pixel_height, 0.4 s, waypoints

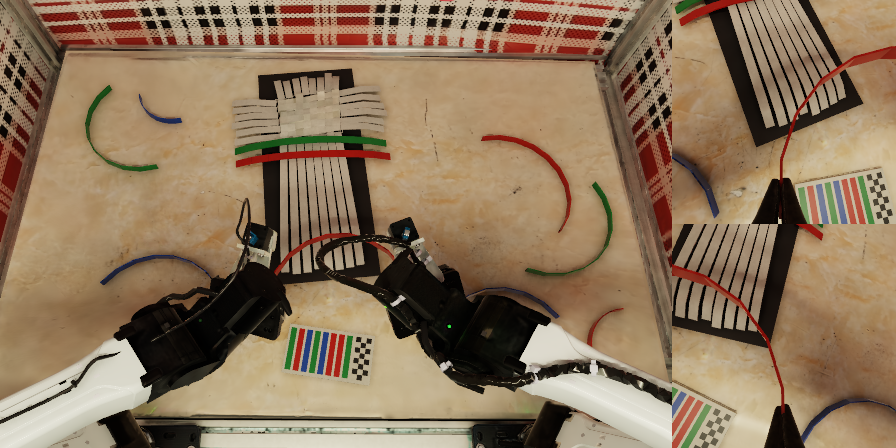R 112 726 224, -13 80 58, 94 -8 33, 1. L -93 739 221, 26 77 58, 95 -10 -29, 1. Camera 859, 1 92 40, 100 -1 0

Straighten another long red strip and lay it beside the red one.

R420283129499474501499 L257288112503525503499
